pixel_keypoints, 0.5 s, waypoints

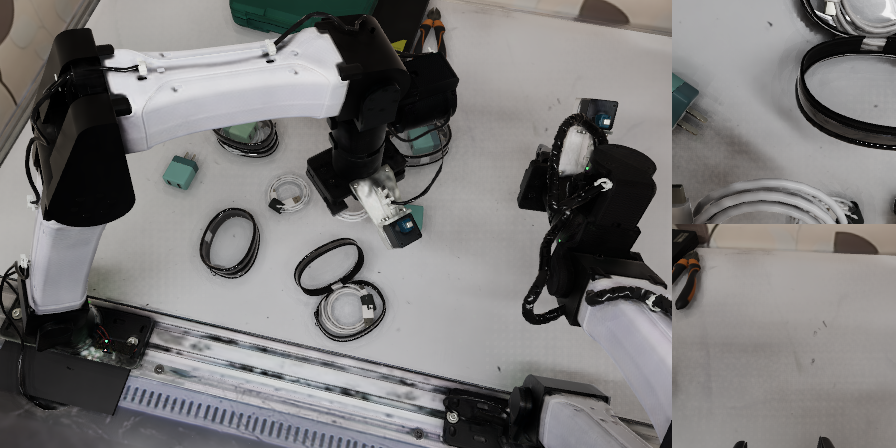R 289 -92 674, 14 -63 76, 99 14 -7, 28. L 23 -35 673, -2 44 90, -86 46 -24, 56. Camera 698, 0 -43 -90

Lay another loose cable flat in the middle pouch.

R736478500697393501737400500 L515476400488564418535522418
